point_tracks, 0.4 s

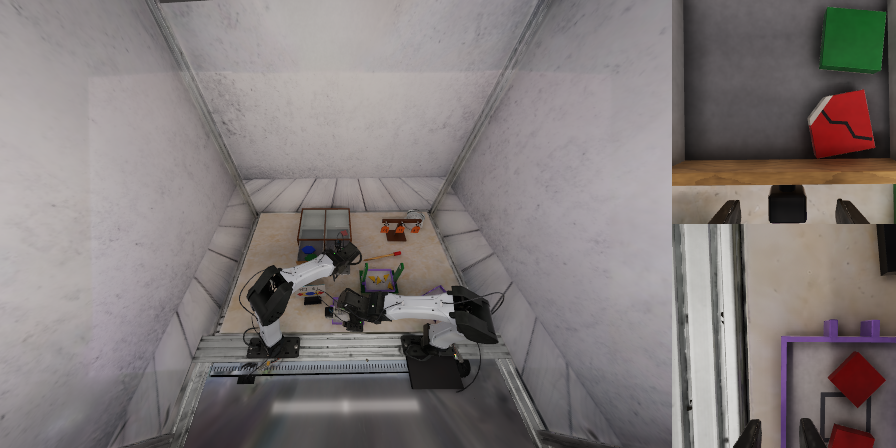R 36 393 762, -40 58 71, 3 -76 65, 23. L 10 204 886, 1 25 97, 100 0 -1, 53. Camera 902, 0 -65 -76
0: (359.3, 313.6, 0.678)
1: (344.9, 326.9, 0.748)
2: (344.9, 315.1, 0.776)
10: (338.1, 266.5, 0.770)
11: (345.8, 267.2, 0.885)
12: (330.4, 267.2, 0.886)

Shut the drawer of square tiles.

0: (359.3, 313.6, 0.678)
1: (344.8, 326.7, 0.749)
2: (344.9, 315.3, 0.776)
10: (338.2, 257.6, 0.804)
11: (345.3, 255.3, 0.924)
12: (330.4, 255.3, 0.924)
